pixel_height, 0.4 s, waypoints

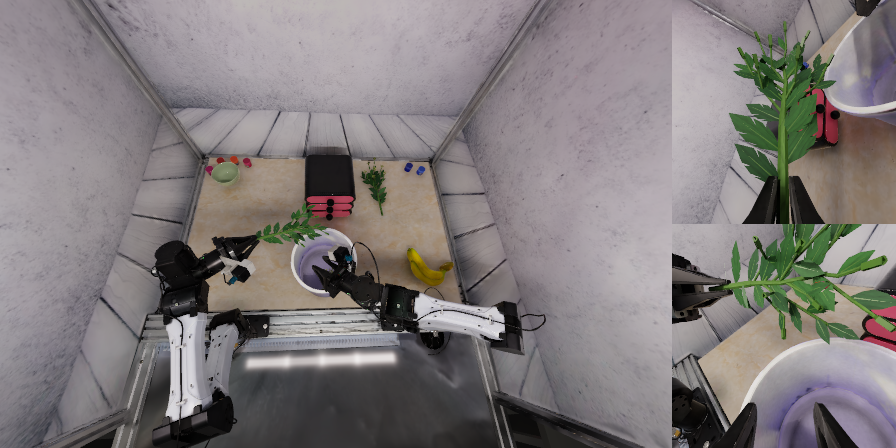R -3 650 159, -76 30 57, 64 30 71, 40. L -199 614 215, 77 16 62, 20 86 -47, 7. Camera 900, 6 91 41, 100 -6 0

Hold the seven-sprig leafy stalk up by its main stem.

R336261259500502500508 L262234281492487489493
